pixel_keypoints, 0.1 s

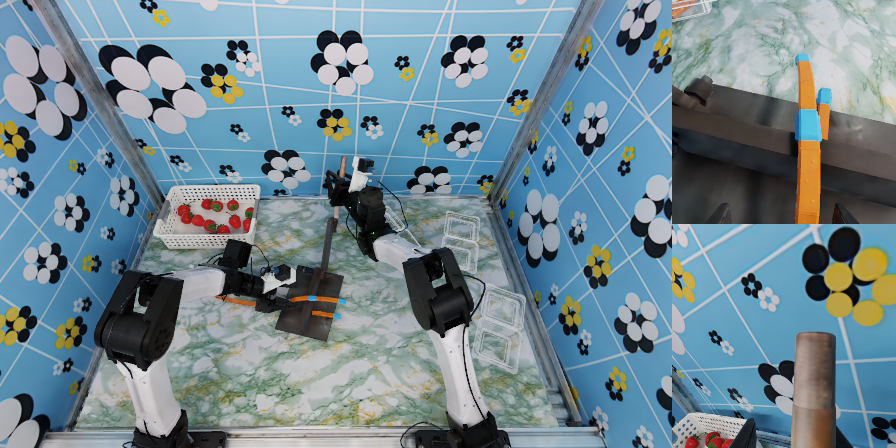R -3 -135 967, -48 -74 47, 77 -9 64, 35. L -115 190 935, 85 30 44, 4 79 -61, 55. Camera 909, -1 -62 -78

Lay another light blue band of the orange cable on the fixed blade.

R521473500490427497507427503 L414596497456633489458591496
